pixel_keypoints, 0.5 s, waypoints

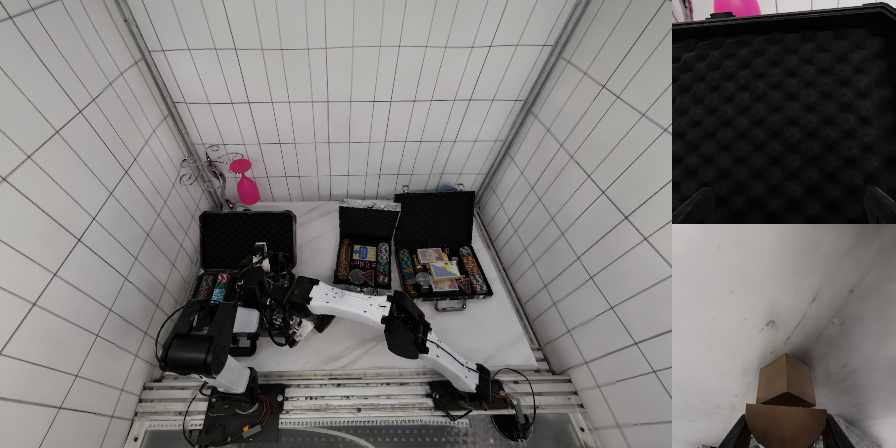R -41 287 850, 21 43 88, -72 -54 43, 44. L -238 111 918, -11 -60 79, 99 -3 11, 93. Camera 888, -1 -64 -77

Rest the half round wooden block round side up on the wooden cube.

R476630504494647505482630501 L426590500
